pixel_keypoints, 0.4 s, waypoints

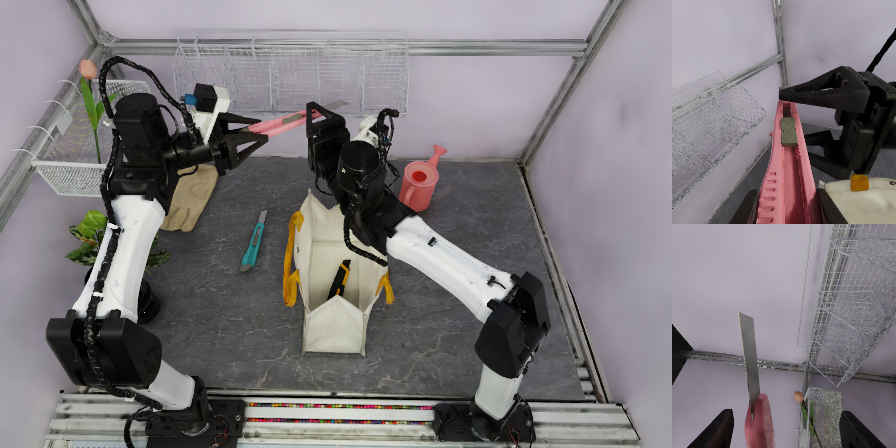R -42 -190 713, -40 -82 40, -1 45 90, 65. L -139 -163 685, 91 -30 27, 40 82 -41, 34. Camera 921, 0 -55 -83

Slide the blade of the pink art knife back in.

R504421502477334526477361482 L354390501424370511421358491
